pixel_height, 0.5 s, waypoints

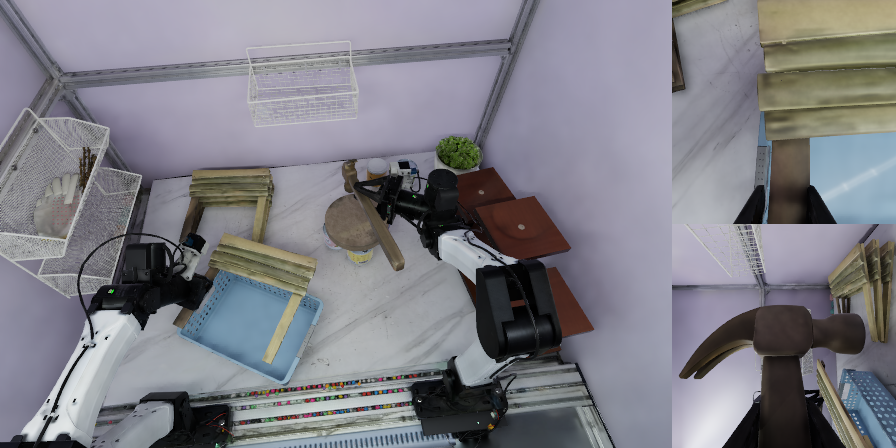R 37 637 530, -93 3 38, 2 100 -2, 27. L -327 750 363, 20 83 53, 93 1 -37, 25. Camera 913, -2 82 57, 100 3 0

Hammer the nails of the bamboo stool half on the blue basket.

R359192272499499500473 L207305102493505499475
